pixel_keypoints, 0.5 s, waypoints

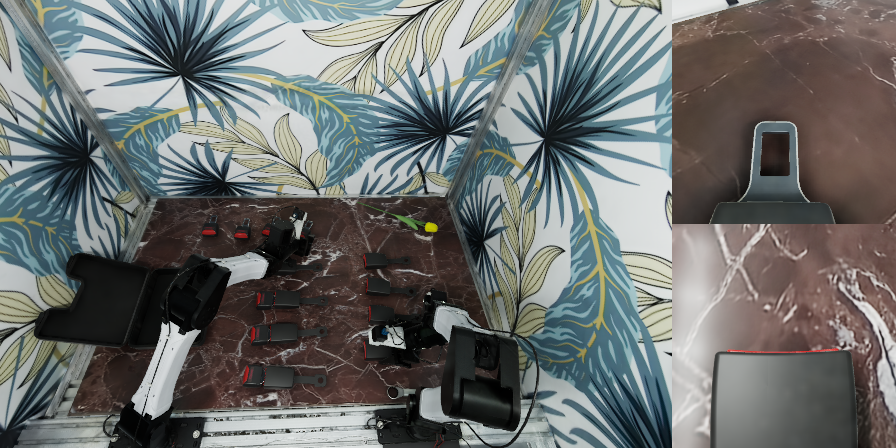R 127 338 849, -67 46 58, -2 -79 61, 66. L -114 35 1074, 33 -30 89, 91 34 -23, 72. Camera 894, 4 -61 -79

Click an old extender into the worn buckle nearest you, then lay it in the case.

R583670499547700513546673485 L450534501474519505460511496
